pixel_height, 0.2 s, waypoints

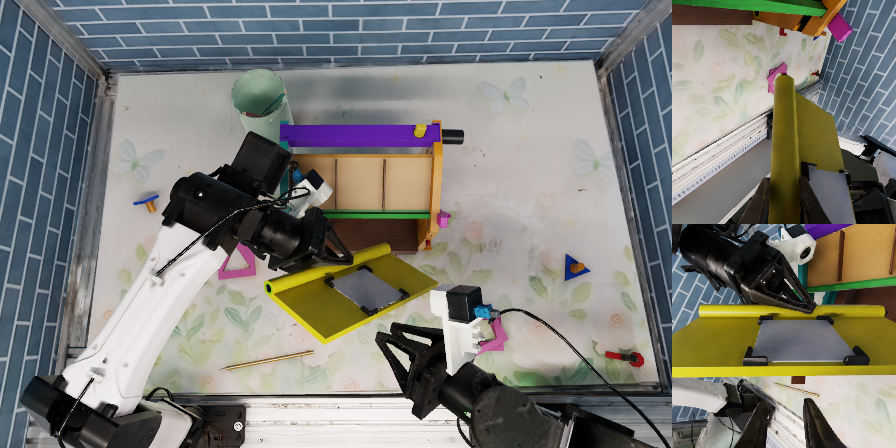R 60 560 1, -70 48 53, 70 62 35, 25. L -7 616 110, 76 61 -24, 65 -75 12, 20. Camera 868, -2 97 26, 100 2 0

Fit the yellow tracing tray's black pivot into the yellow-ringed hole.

R391336311501501503501 L340259266499498496480
